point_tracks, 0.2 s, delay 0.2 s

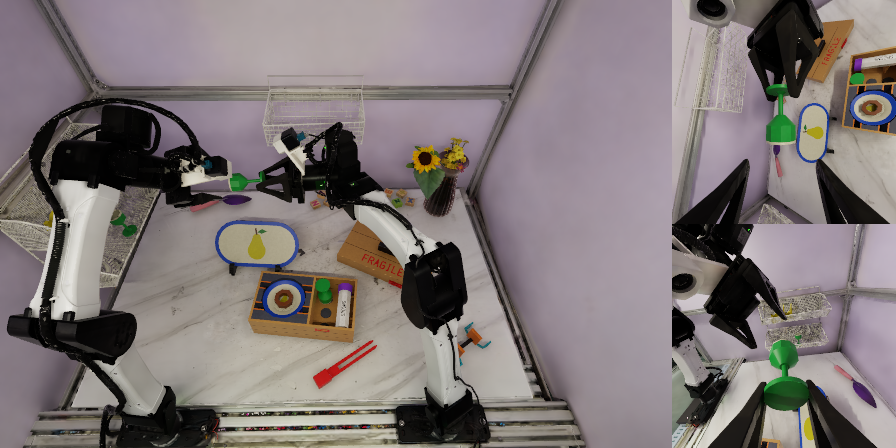R -158 -95 736, -100 6 1, -4 -70 72, 39. L -251 -88 694, 53 2 85, 7 100 -6, 64. Camera 881, 0 -63 -77
0: (318.4, 177.3, 0.735)
1: (262.2, 189.2, 0.715)
2: (265.4, 172.9, 0.757)
10: (157.9, 172.9, 0.591)
11: (215.6, 201.7, 0.691)
12: (213.7, 161.5, 0.696)

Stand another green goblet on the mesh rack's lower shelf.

0: (318.3, 178.2, 0.739)
1: (262.7, 188.6, 0.723)
2: (265.5, 175.5, 0.759)
10: (170.5, 171.8, 0.604)
11: (224.0, 198.3, 0.707)
12: (220.9, 160.6, 0.711)
